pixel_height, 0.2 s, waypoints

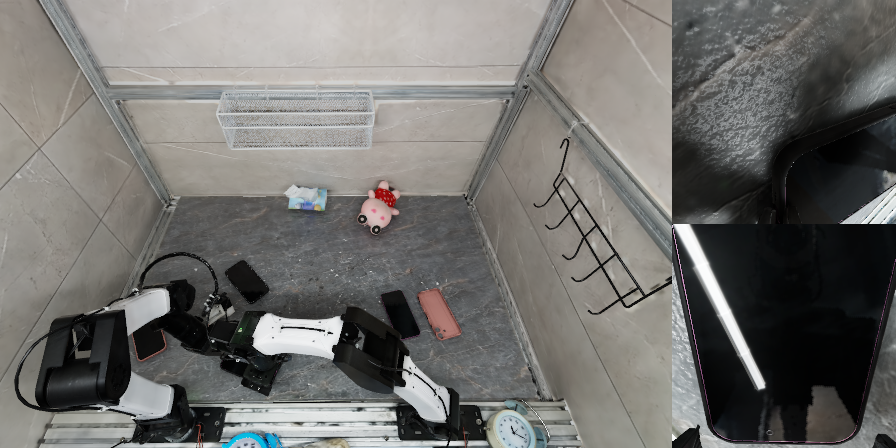R -160 858 230, 2 100 -1, 34 0 94, 79. L -300 868 279, 51 84 -18, 79 -54 -28, 7. Camera 888, 0 77 64, 100 0 0

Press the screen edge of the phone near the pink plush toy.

R272370030500500500501 L223354015499500500499
